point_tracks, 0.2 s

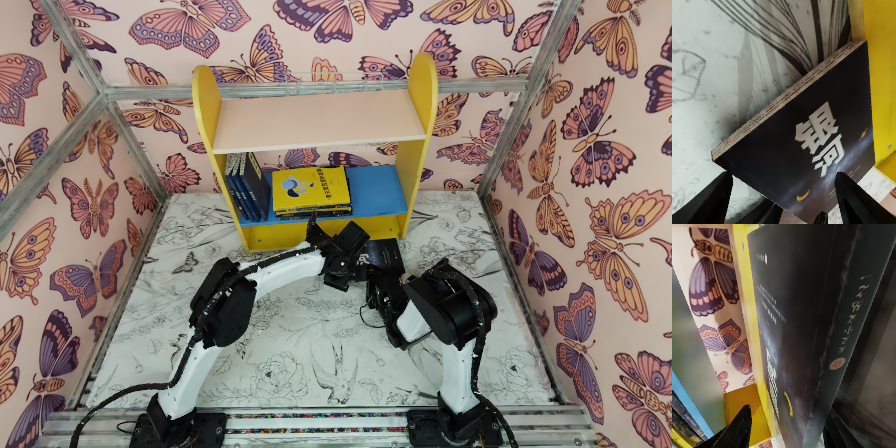R 100 144 984, -22 -45 87, 6 88 47, 48. L 29 130 973, 19 25 95, 35 -92 17, 76. Camera 882, -1 -64 -77
0: (384.9, 300.6, 0.880)
1: (370.6, 264.2, 0.968)
2: (370.8, 283.3, 1.000)
10: (338.7, 263.8, 0.859)
11: (352.0, 253.9, 0.981)
12: (340.5, 285.6, 0.964)

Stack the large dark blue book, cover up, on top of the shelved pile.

0: (384.3, 298.7, 0.884)
1: (370.4, 262.4, 0.972)
2: (370.5, 281.5, 1.004)
10: (337.9, 266.8, 0.857)
11: (351.4, 254.5, 0.978)
12: (340.8, 286.4, 0.965)
